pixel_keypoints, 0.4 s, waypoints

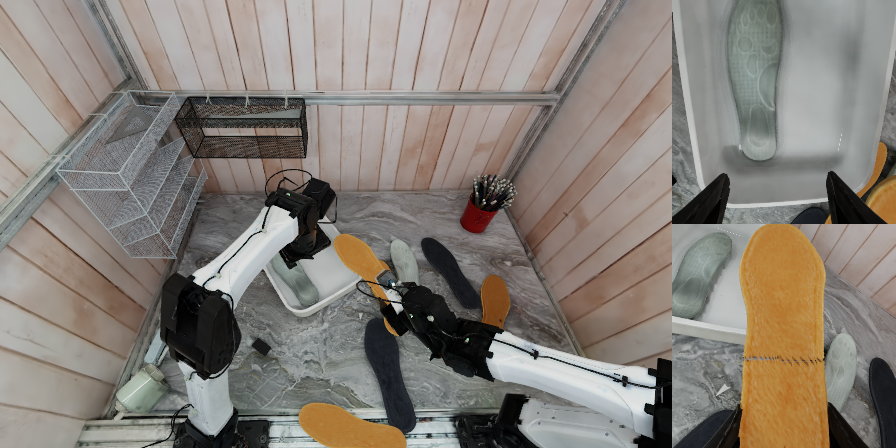R 133 169 720, -33 -24 91, 78 -62 12, 57. L -80 75 761, -6 41 91, 83 -48 27, 71. Camera 801, 0 -63 -77

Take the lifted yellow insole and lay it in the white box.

R584644500549611503560597497 L511517437533528436501565448
